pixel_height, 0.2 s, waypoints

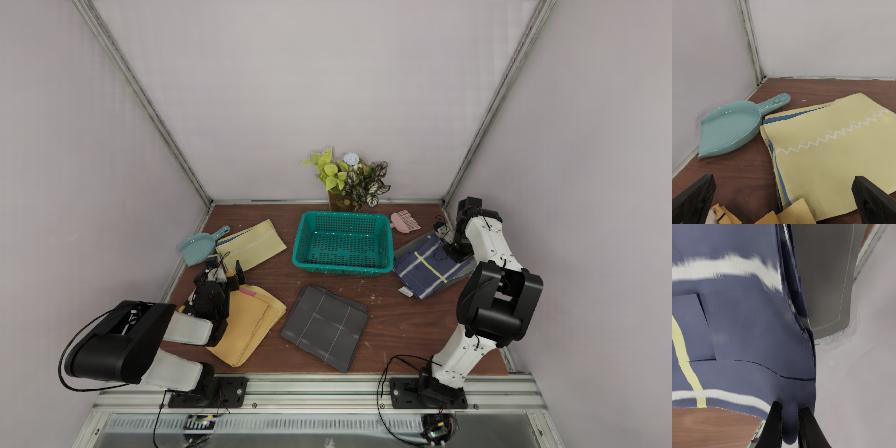R 414 676 419, 31 95 11, 84 -32 43, 9. L -406 700 402, -31 18 93, 95 12 29, 96. Camera 798, -1 76 65, 100 1 0

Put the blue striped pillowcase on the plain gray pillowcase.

R466249096514500480491 L222267098
